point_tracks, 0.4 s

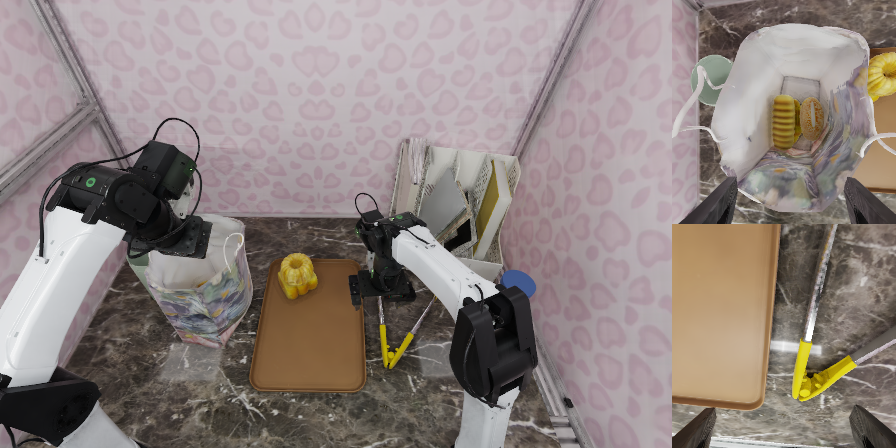R 96 186 778, -6 72 69, 99 -3 11, 91. L -289 38 633, -12 30 95, 99 12 9, 76. Camera 810, 2 -71 -71
0: (385.5, 272.3, 0.695)
1: (353.5, 305.7, 0.772)
2: (400.6, 303.1, 0.784)
10: (158.8, 225.3, 0.520)
11: (208.9, 247.1, 0.637)
12: (156.3, 241.5, 0.629)

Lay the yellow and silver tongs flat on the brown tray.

0: (393.8, 288.0, 0.719)
1: (363.0, 316.5, 0.803)
2: (410.0, 317.5, 0.804)
10: (158.6, 225.4, 0.520)
11: (209.1, 247.2, 0.637)
12: (156.0, 241.5, 0.629)
